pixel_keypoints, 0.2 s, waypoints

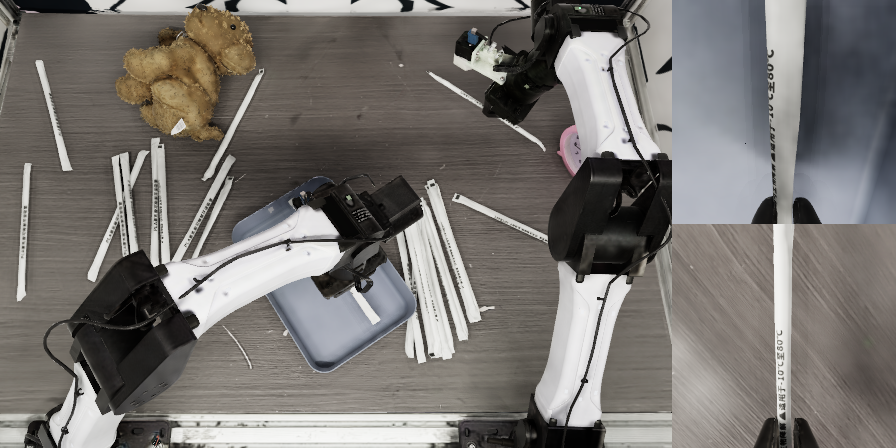R 255 -189 885, -22 18 96, 60 -75 28, 7. L 13 76 822, 1 32 95, 84 -52 17, 7. Camera 843, 0 -32 -95

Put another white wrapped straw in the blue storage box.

R697279500652334501658321499 L510548522521568521496592516
